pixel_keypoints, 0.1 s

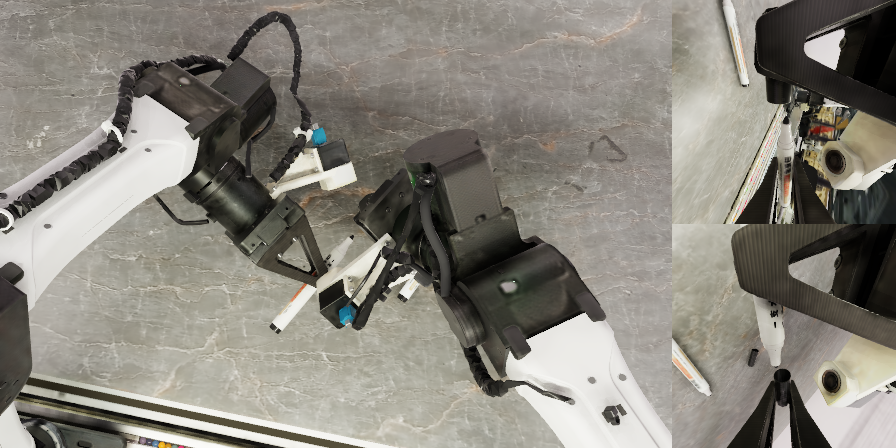R 40 -16 631, -41 -25 87, -61 -63 -47, 13. L -22 50 621, 68 67 29, 30 11 -95, 13. Camera 748, 1 -13 -99

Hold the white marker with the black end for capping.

R603525500543486495533468505 L389451503477571515472565495
